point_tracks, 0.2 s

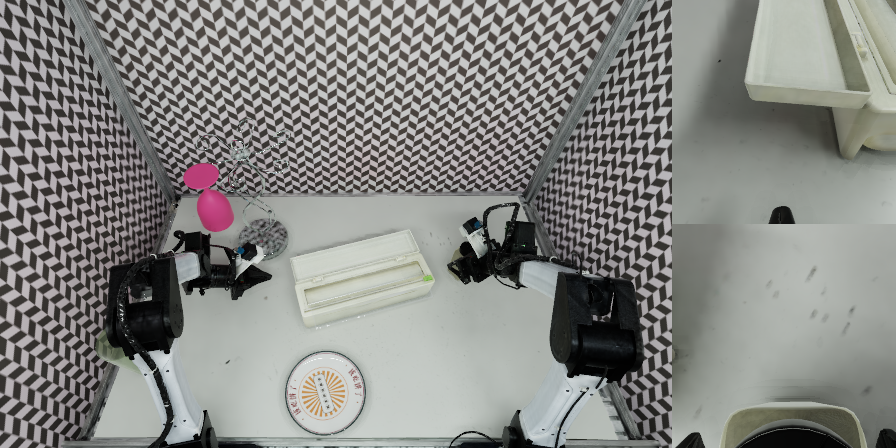R 338 93 983, -36 0 93, 85 -40 33, 86. L -177 136 957, 87 9 49, 28 72 -63, 0. Camera 888, -1 -64 -77
0: (499.1, 263.8, 0.871)
1: (449.1, 268.1, 0.966)
2: (478.8, 250.7, 1.000)
10: (219.2, 276.2, 0.898)
11: (267.6, 280.3, 0.951)
12: (266.3, 273.9, 0.964)

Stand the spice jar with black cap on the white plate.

0: (499.0, 263.8, 0.871)
1: (450.5, 267.3, 0.968)
2: (477.4, 251.5, 0.999)
